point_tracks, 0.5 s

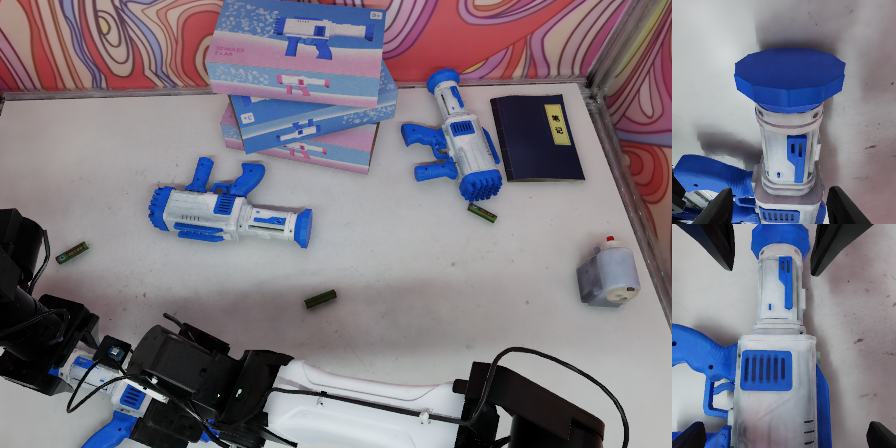R -219 208 698, -62 20 76, 31 -83 47, 92. L -331 181 706, 13 57 81, 31 -80 51, 56. Camera 795, 2 -49 -87
0: (205.9, 391.2, 0.607)
1: (143.0, 432.3, 0.672)
2: (183.5, 346.8, 0.724)
10: (23.0, 325.6, 0.609)
11: (94.5, 338.1, 0.725)
12: (61.8, 393.5, 0.686)

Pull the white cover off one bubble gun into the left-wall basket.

0: (200.9, 393.2, 0.622)
1: (139.4, 433.1, 0.687)
2: (179.5, 349.0, 0.740)
10: (32.6, 329.0, 0.623)
11: (101.0, 341.1, 0.739)
12: (69.4, 395.0, 0.700)
